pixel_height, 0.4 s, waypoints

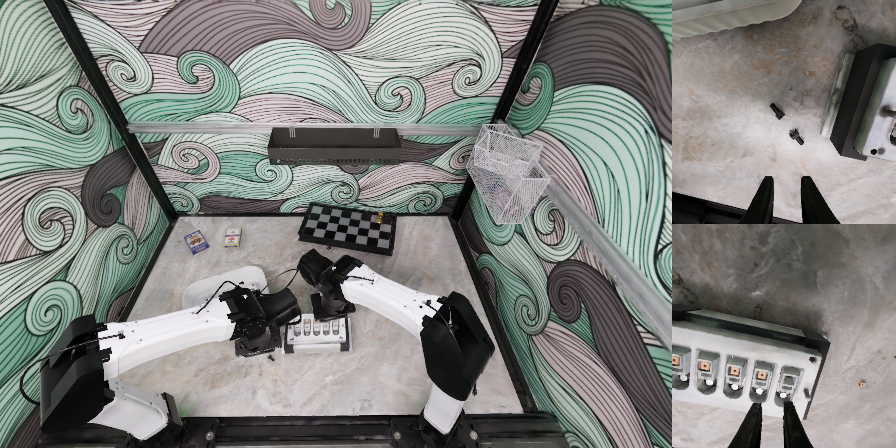R -7 737 379, -7 98 19, 97 2 24, 15. L -180 753 301, -10 98 19, 97 5 24, 20. Camera 854, 1 72 69, 100 -1 0

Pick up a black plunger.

R357318110501431500499 L272352049535444510499
